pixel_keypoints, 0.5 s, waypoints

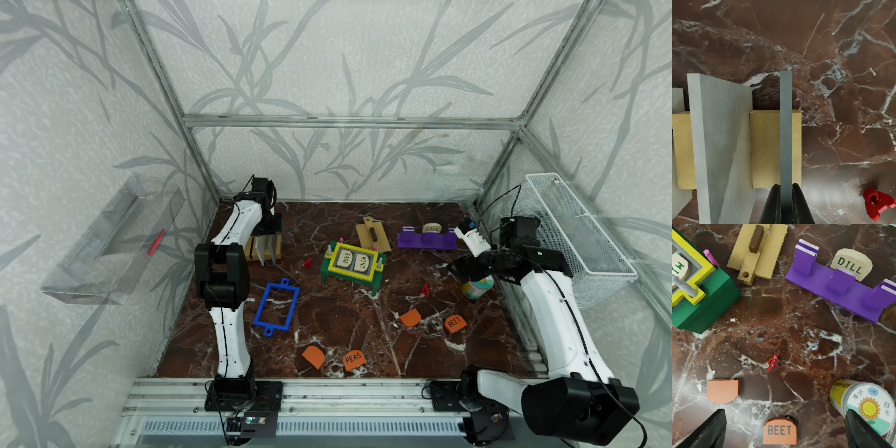R 351 108 765, -25 13 96, 90 -34 28, 76. L -230 25 974, -3 35 94, 100 -4 4, 6. Camera 886, 1 -64 -77

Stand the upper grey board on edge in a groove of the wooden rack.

R659558500610568498638547501 L428493507438511506434512506
